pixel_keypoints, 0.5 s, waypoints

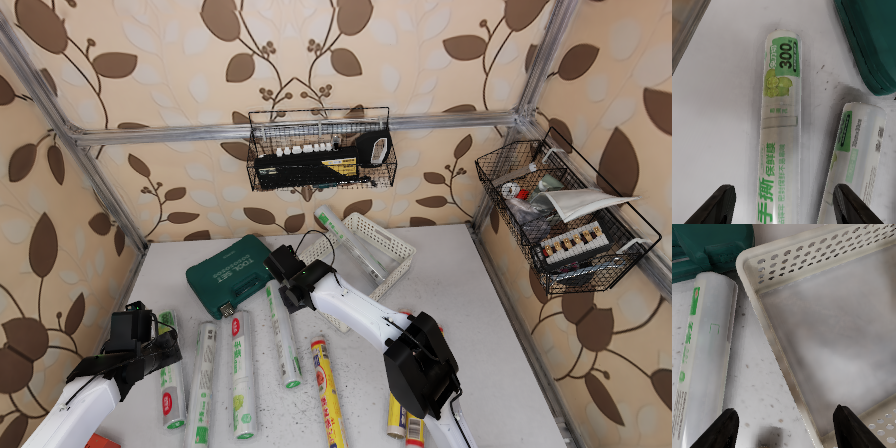R -77 176 869, -5 22 97, 91 -39 14, 65. L -404 290 779, -21 21 95, 91 -31 27, 65. Camera 869, -2 -70 -72

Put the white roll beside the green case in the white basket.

R443654437427653445464640447 L307702500343678499307699501
